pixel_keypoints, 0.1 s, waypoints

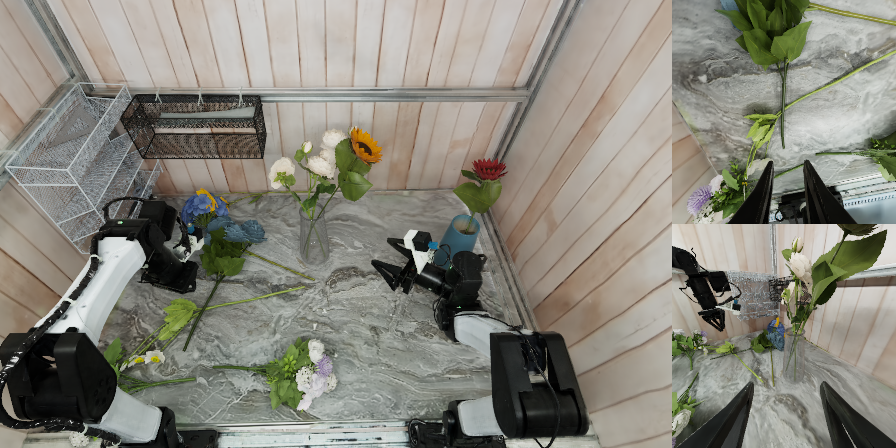R 111 66 818, -83 -43 35, 55 -63 54, 70. L -347 143 829, 4 51 86, 96 21 -17, 29. Camera 901, 0 -63 -77

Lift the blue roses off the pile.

R597581499537566498558523502 L333572542366605538346598538
